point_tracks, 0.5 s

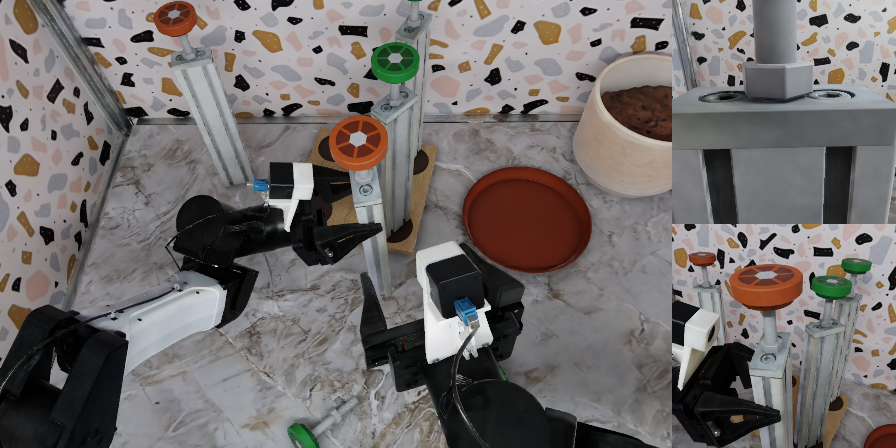R 74 45 490, -25 -75 61, 96 -28 5, 86. L 37 -23 648, 96 -21 -20, 10 89 -45, 61. Camera 853, -8 -51 -85
0: (471.8, 399.1, 0.418)
1: (362.0, 290.1, 0.488)
2: (473.5, 256.5, 0.493)
10: (273.1, 226.1, 0.672)
11: (371.2, 235.1, 0.630)
12: (362.6, 176.2, 0.666)

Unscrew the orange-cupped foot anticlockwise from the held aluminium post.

0: (471.8, 399.0, 0.417)
1: (361.2, 290.2, 0.487)
2: (474.2, 256.1, 0.493)
10: (272.6, 218.5, 0.654)
11: (369.4, 212.9, 0.612)
12: (365.1, 180.7, 0.626)
